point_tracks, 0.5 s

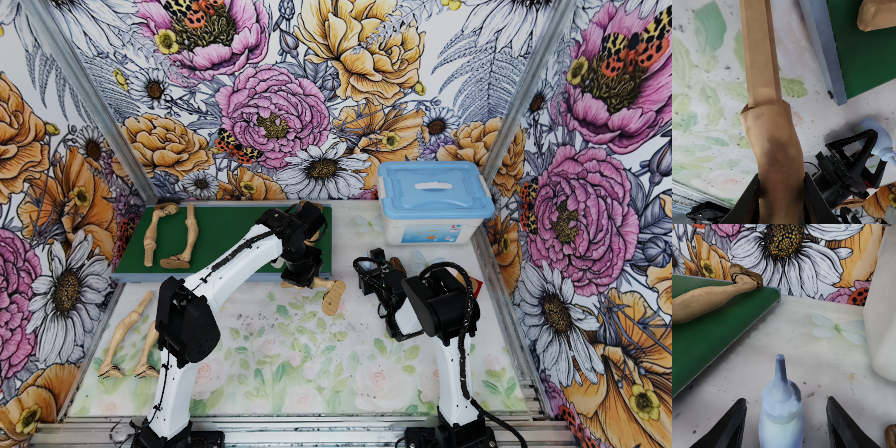R 94 118 1021, -36 -57 74, 93 -28 23, 57. L -62 148 875, 24 60 76, 43 -77 48, 29. Camera 901, 0 -65 -76
0: (385.4, 291.1, 0.932)
1: (355.4, 266.7, 1.012)
2: (378.4, 258.9, 1.030)
10: (296.9, 256.3, 0.784)
11: (316.3, 272.8, 0.887)
12: (307.6, 288.9, 0.863)

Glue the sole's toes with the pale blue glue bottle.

0: (385.2, 291.8, 0.934)
1: (355.0, 268.1, 1.015)
2: (378.0, 260.1, 1.033)
10: (296.9, 256.2, 0.784)
11: (313.8, 277.4, 0.880)
12: (310.3, 283.9, 0.870)
